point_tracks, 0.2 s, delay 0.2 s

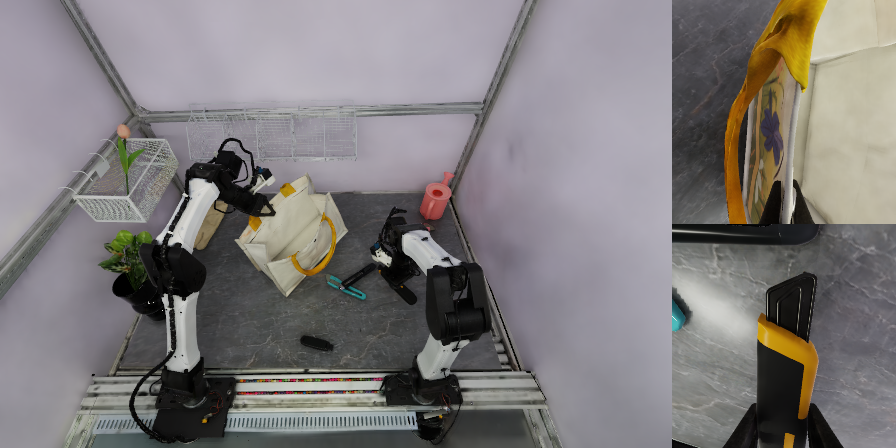R 192 187 890, 3 65 76, 79 -48 39, 33. L -207 -35 885, 62 36 70, 69 18 -70, 5. Camera 878, -2 -63 -78
0: (401.8, 262.0, 0.799)
1: (390.2, 287.5, 0.880)
2: (402.0, 278.2, 0.900)
10: (238.2, 196.6, 0.801)
11: (272.9, 213.6, 0.876)
12: (268.8, 212.4, 0.894)

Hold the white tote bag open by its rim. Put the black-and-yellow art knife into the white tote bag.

0: (404.0, 257.7, 0.773)
1: (395.5, 280.4, 0.862)
2: (400.1, 276.7, 0.870)
10: (239.3, 196.0, 0.809)
11: (273.6, 211.9, 0.886)
12: (270.3, 210.9, 0.900)
